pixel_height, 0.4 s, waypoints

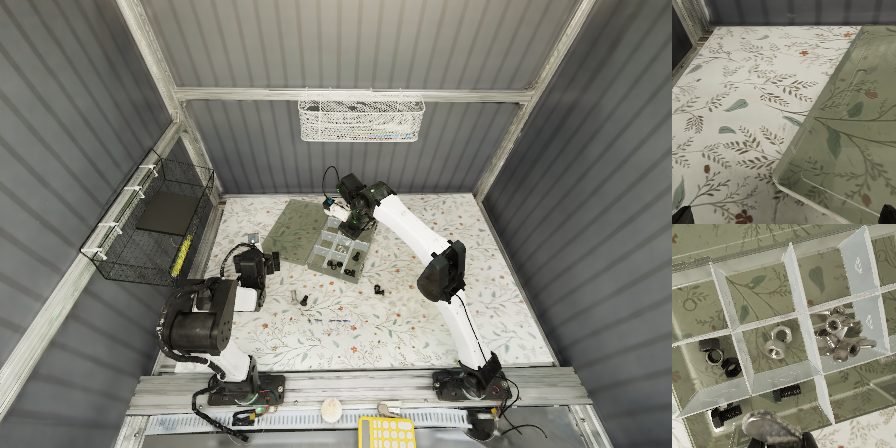R 44 718 556, -21 94 26, 56 -10 82, 18. L -265 797 523, -20 42 89, 98 9 18, 94. Camera 877, 0 77 64, 100 0 0

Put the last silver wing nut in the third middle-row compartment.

R349216169510528522482 L258253081500500500500
